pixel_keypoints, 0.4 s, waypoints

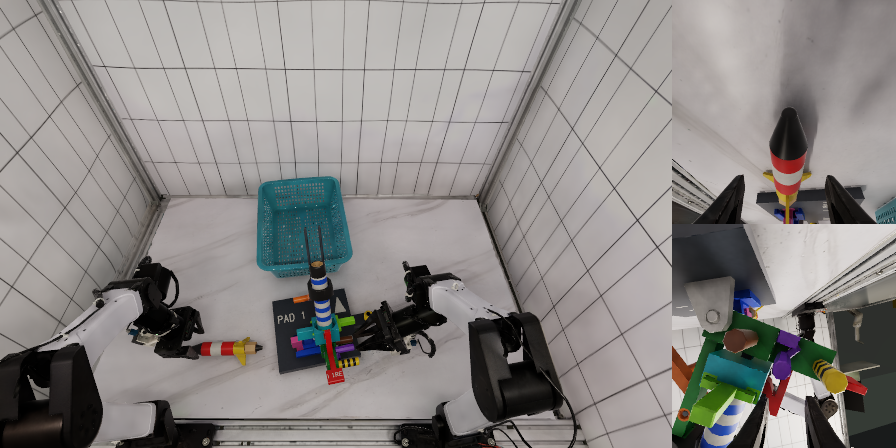R 54 258 768, -89 42 14, 19 65 -74, 26. L -337 288 835, 31 62 72, 0 -76 65, 55. Camera 886, 0 -65 -76

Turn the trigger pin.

R574652537523668518527690522
